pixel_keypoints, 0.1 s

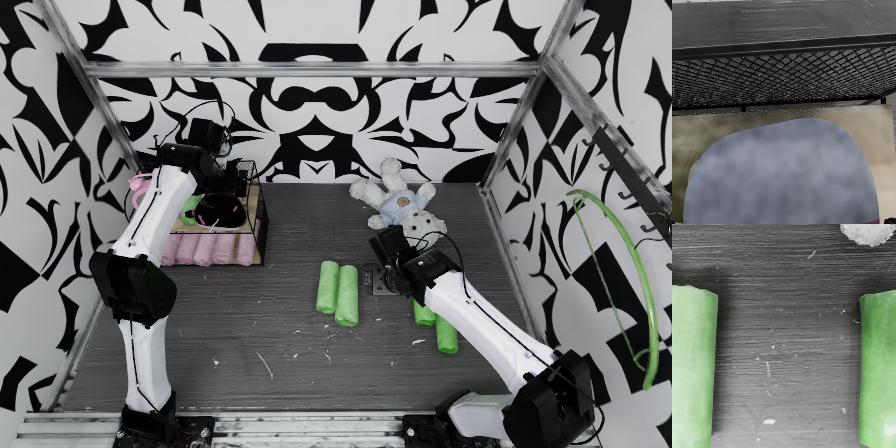R 126 128 839, -1 16 99, 100 0 1, 86. L -282 -92 924, -2 11 99, 100 4 2, 86. Camera 899, 2 -62 -79

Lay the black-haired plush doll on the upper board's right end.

R564582500530583500578582500 L359425414404429424356427428
